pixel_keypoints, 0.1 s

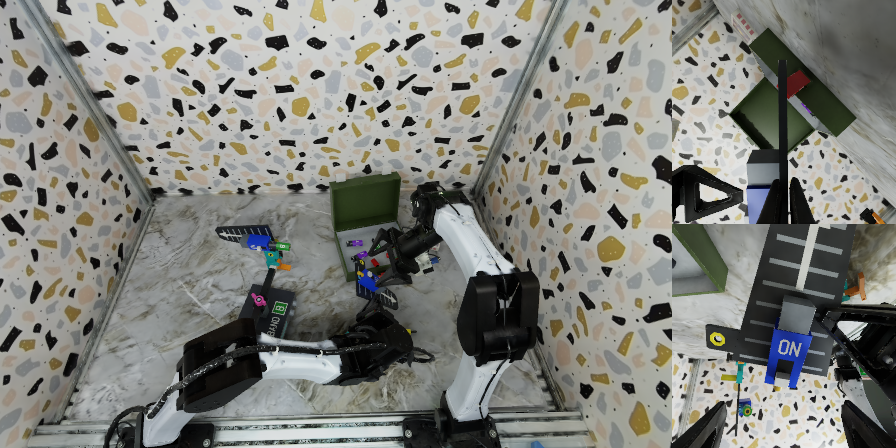R 97 103 807, -67 55 51, 12 75 -65, 84. L 97 190 838, 16 -52 84, -66 57 48, 5. Camera 884, 0 -64 -77

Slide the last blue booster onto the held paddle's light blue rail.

R581525498536537496552597511 L519665503532616501536611504
